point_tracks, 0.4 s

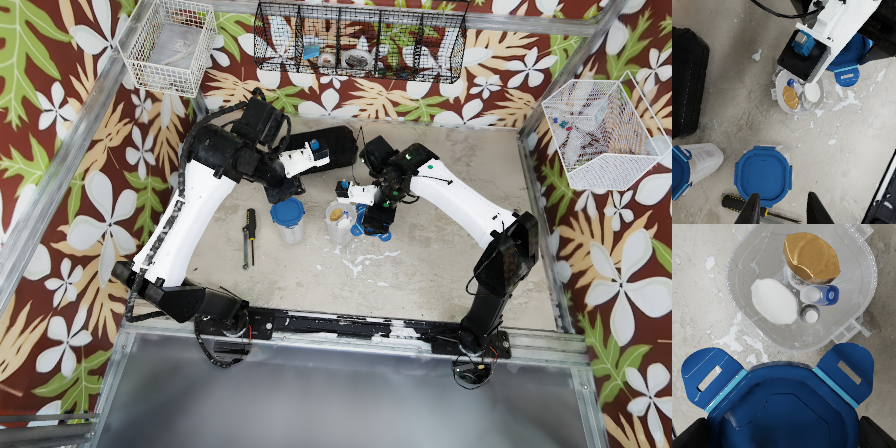R 90 -15 889, -25 44 86, 24 -83 49, 85. L -81 -82 751, 43 16 89, 36 87 -33, 26. Camera 944, 2 -47 -88
0: (389.4, 193.7, 0.785)
1: (367.5, 235.6, 0.863)
2: (375.5, 201.5, 0.915)
10: (264.1, 169.0, 0.645)
11: (302.0, 194.7, 0.744)
12: (295.1, 176.7, 0.759)

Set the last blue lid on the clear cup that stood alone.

0: (393.0, 189.5, 0.769)
1: (368.5, 229.5, 0.852)
2: (376.7, 195.4, 0.898)
10: (264.2, 169.0, 0.645)
11: (302.1, 194.6, 0.744)
12: (295.1, 176.7, 0.759)
